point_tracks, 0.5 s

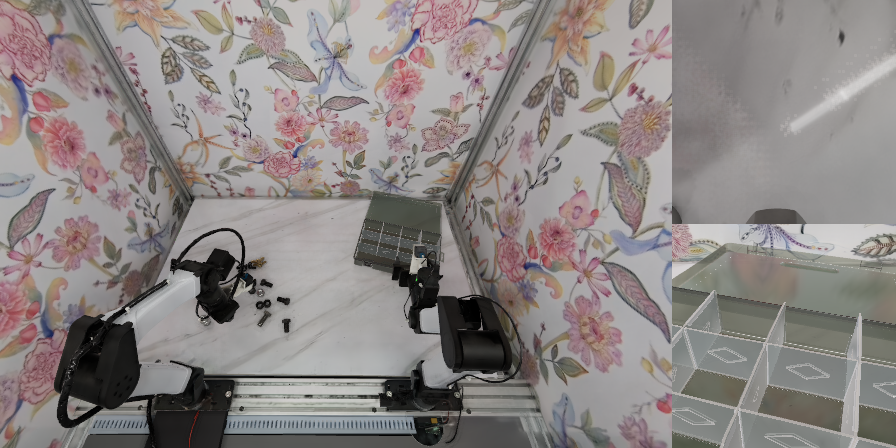R 251 122 933, 7 -54 84, 100 2 -7, 95. L -326 274 848, 0 65 76, 81 45 -38, 26. Camera 899, 0 -64 -77
0: (418.6, 287.5, 0.833)
1: (394.6, 260.4, 0.937)
2: (430.0, 261.5, 0.929)
10: (213.8, 297.6, 0.757)
11: (232.1, 320.2, 0.839)
12: (221.9, 311.3, 0.857)

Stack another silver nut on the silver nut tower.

0: (418.7, 287.4, 0.833)
1: (394.6, 260.4, 0.937)
2: (430.0, 261.4, 0.929)
10: (182.2, 296.5, 0.763)
11: (203.8, 315.8, 0.852)
12: (193.4, 312.8, 0.858)
